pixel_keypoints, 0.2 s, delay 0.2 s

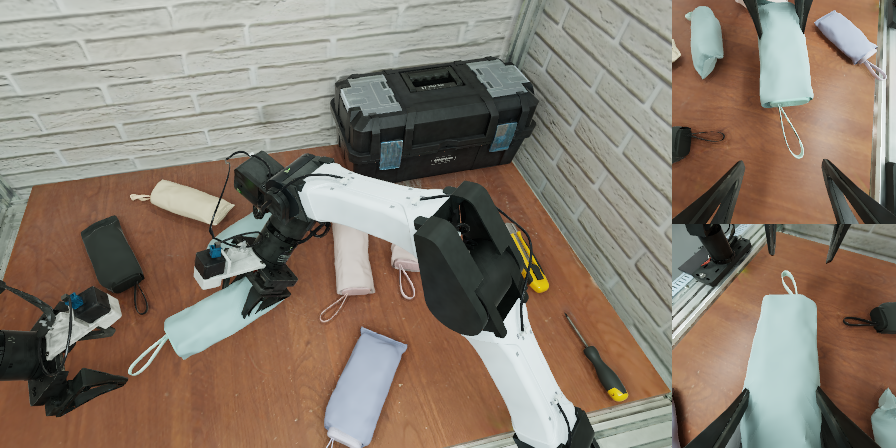R -152 120 667, -55 79 28, -61 -61 51, 55. L -317 185 595, 57 25 78, 49 66 -57, 81. Camera 701, 0 -63 -78

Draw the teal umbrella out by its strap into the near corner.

R443526502410627518398604487 L219714552318737569291665547
